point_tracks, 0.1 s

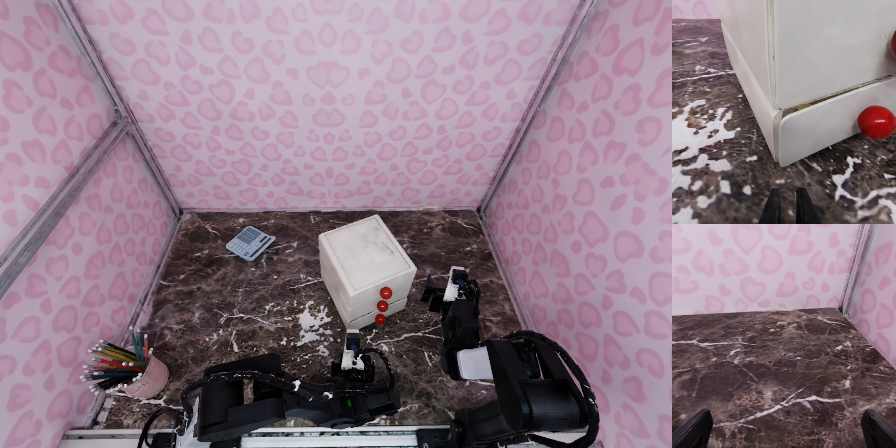R 310 158 887, 16 -62 77, 99 10 -12, 93. L 43 318 839, 2 -48 88, 100 0 -2, 10. Camera 896, 0 -65 -76
0: (452.3, 317.0, 0.795)
1: (426.4, 278.1, 0.894)
2: (468.1, 283.1, 0.880)
10: (353.3, 386.7, 0.734)
11: (357.8, 344.4, 0.839)
12: (346.3, 344.3, 0.839)

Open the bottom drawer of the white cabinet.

10: (358.5, 384.8, 0.742)
11: (360.8, 342.0, 0.845)
12: (349.6, 342.0, 0.845)
